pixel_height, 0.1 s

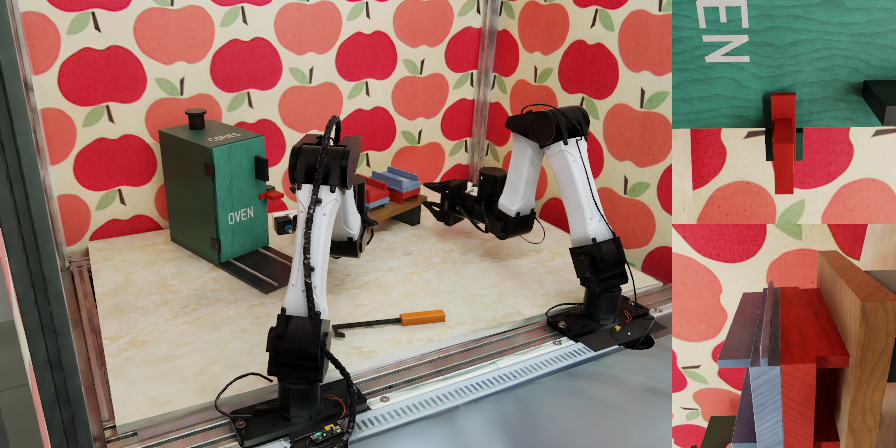R 222 527 1407, -71 0 71, 0 100 0, 45. L -87 493 1256, -70 0 71, 0 -100 0, 68. Camera 632, 0 40 92, 100 0 0

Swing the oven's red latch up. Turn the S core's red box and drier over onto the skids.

R426194105499502500501 L294204138499501500499
